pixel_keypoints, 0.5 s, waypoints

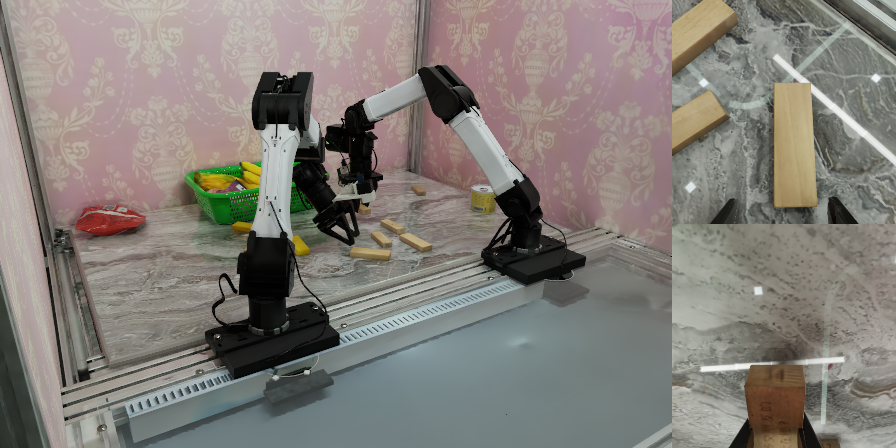R 66 -45 1392, 1 94 35, 90 -16 39, 24. L 36 27 1187, 61 78 12, -26 34 -90, 48. Camera 492, -1 -93 -36

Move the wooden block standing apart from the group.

R533396492526464494537461491 L468422499479503505491488509
